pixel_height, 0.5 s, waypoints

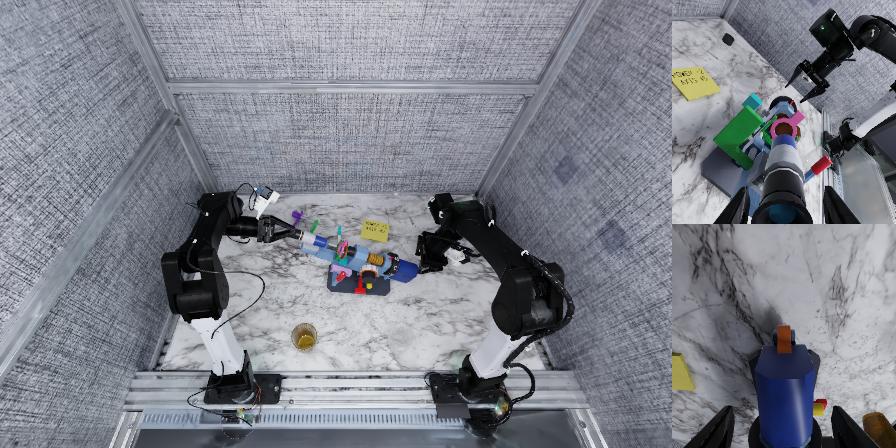R 260 740 451, -25 97 1, -9 -1 -100, 61. L -129 625 488, 97 23 8, 22 -66 -72, 48. Camera 878, 0 78 63, 100 0 0

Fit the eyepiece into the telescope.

R421262137 L290231253426465508501
